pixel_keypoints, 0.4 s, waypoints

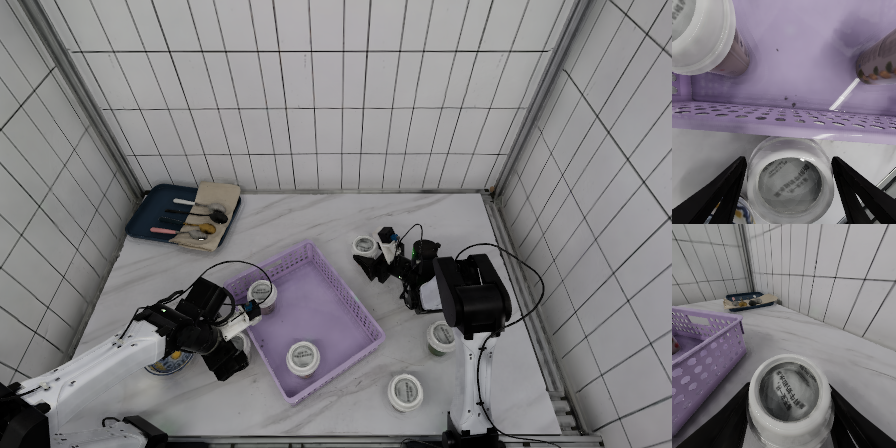R 81 69 1016, -76 -37 54, 64 -58 50, 70. L -231 279 846, 26 46 85, 61 60 -51, 91. Camera 889, 0 -64 -77

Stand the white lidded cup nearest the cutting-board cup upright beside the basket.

R568567500518558494542519505 L367669498409712501387658497
